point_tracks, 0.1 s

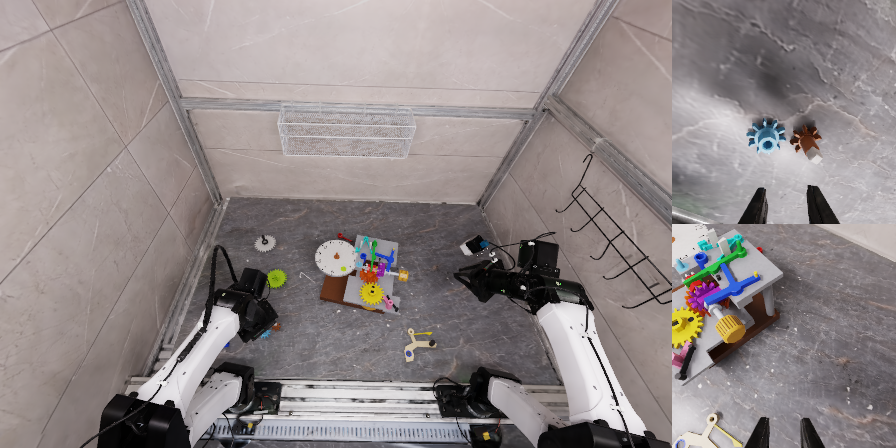R 334 134 725, -46 -1 89, 80 -45 41, 20. L -202 288 770, 7 51 86, 76 -58 28, 25. Camera 849, 3 -65 -76
0: (507.2, 283.5, 0.619)
1: (456.7, 278.1, 0.717)
2: (465.9, 270.3, 0.733)
10: (250.5, 316.7, 0.667)
11: (271.4, 320.3, 0.776)
12: (258.0, 331.3, 0.764)

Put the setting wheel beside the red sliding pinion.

0: (507.1, 283.6, 0.619)
1: (456.7, 278.1, 0.717)
2: (465.7, 270.4, 0.733)
10: (254.5, 321.9, 0.664)
11: (269.0, 319.7, 0.780)
12: (255.8, 330.4, 0.766)
